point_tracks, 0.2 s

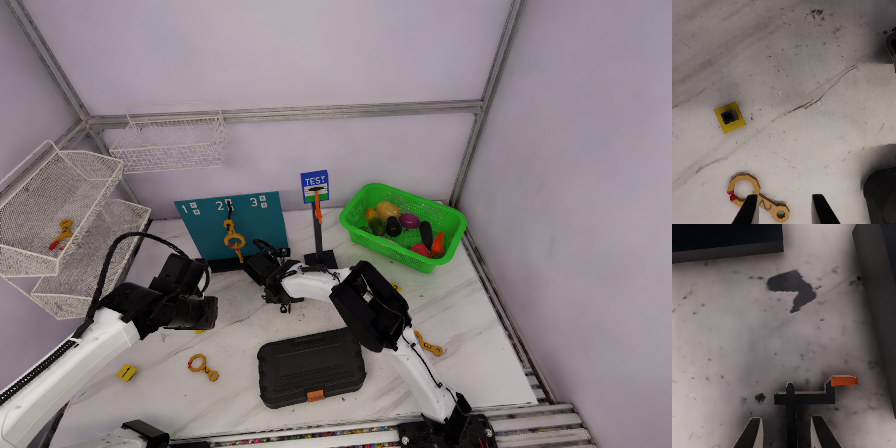R -141 198 930, -4 24 97, 100 -4 5, 27. L -300 211 733, 2 33 95, 100 -1 -2, 27. Camera 822, -1 -70 -72
0: (283.1, 289.8, 0.814)
1: (280.2, 291.7, 0.929)
2: (296.3, 290.9, 0.931)
10: (182.0, 311.5, 0.620)
11: (217.0, 314.7, 0.733)
12: (196.9, 314.8, 0.734)

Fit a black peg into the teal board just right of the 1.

0: (284.0, 290.7, 0.817)
1: (281.3, 293.1, 0.932)
2: (297.6, 291.9, 0.934)
10: (181.8, 311.6, 0.620)
11: (217.0, 314.8, 0.733)
12: (196.6, 314.9, 0.733)
